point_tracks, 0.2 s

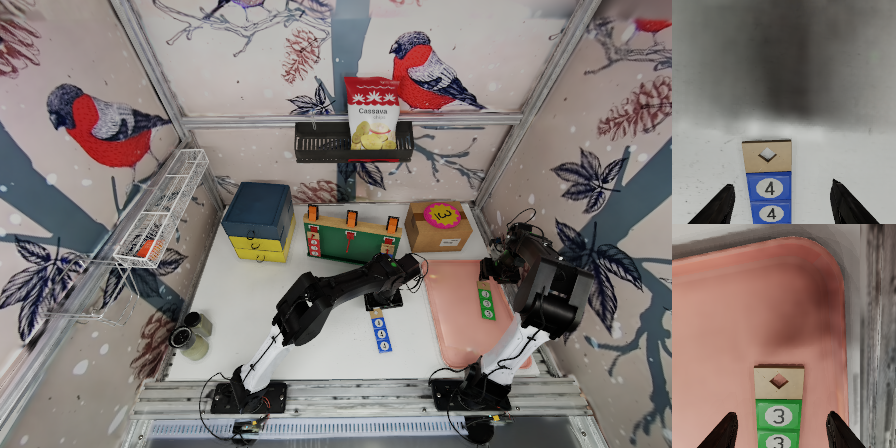R 532 192 937, 2 58 82, 98 14 -13, 60. L 146 263 880, 5 60 80, 99 -14 4, 60. Camera 899, -1 -64 -77
0: (507.1, 263.7, 0.840)
1: (478.0, 277.8, 0.942)
2: (502.3, 281.5, 0.932)
10: (384.4, 290.4, 0.784)
11: (393.1, 303.5, 0.881)
12: (369.0, 307.1, 0.878)

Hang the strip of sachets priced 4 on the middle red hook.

0: (507.0, 263.7, 0.840)
1: (477.8, 277.8, 0.943)
2: (502.3, 281.6, 0.933)
10: (382.3, 290.0, 0.786)
11: (389.9, 305.3, 0.881)
12: (365.7, 308.9, 0.874)
